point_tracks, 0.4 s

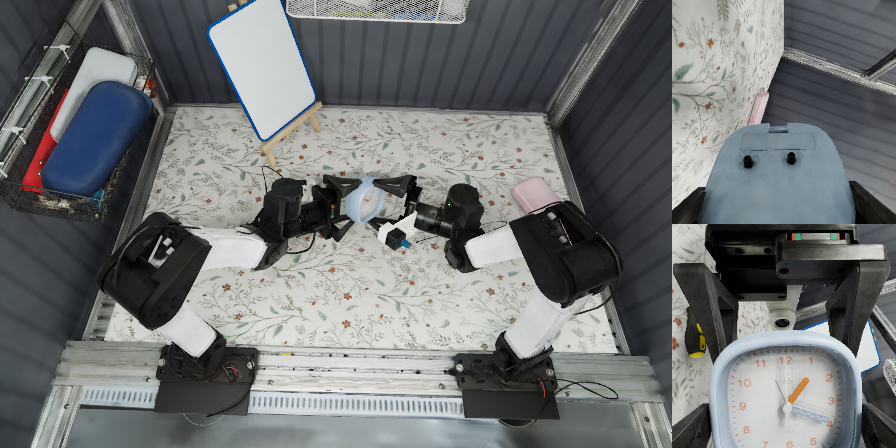R 85 -46 877, -92 -30 25, 9 -78 -62, 92. L 38 -48 876, 83 -31 47, 6 -78 -62, 89. Camera 885, 1 -51 -86
0: (429.8, 219.2, 0.847)
1: (371.7, 222.9, 0.912)
2: (379.4, 180.6, 0.842)
10: (305.5, 218.2, 0.819)
11: (355.9, 180.1, 0.842)
12: (351.5, 221.4, 0.909)

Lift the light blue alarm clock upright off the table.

0: (429.8, 218.9, 0.847)
1: (371.5, 222.6, 0.911)
2: (379.7, 179.7, 0.841)
10: (305.4, 218.7, 0.820)
11: (355.2, 189.3, 0.855)
12: (352.3, 214.9, 0.896)
